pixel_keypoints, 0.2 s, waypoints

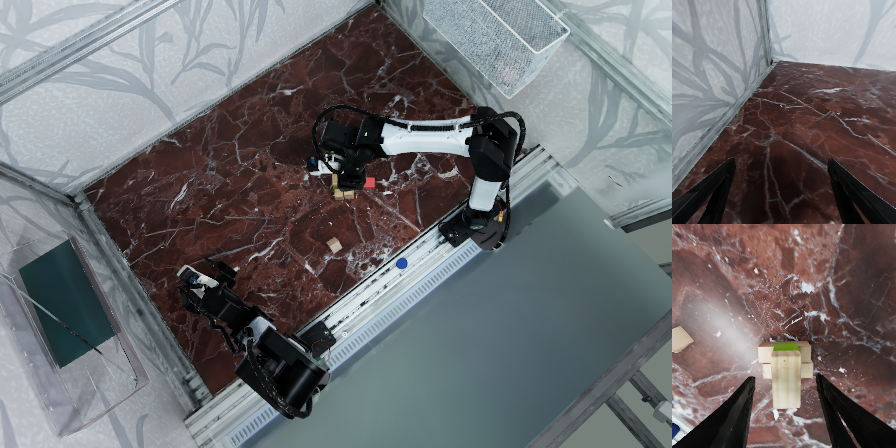R 21 -127 1053, -24 26 94, -3 -96 26, 60. L -357 135 994, -74 -42 53, 59 -78 21, 92. Camera 1064, 0 -26 -96

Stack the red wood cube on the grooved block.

R539390458519442458518394459 L389615500
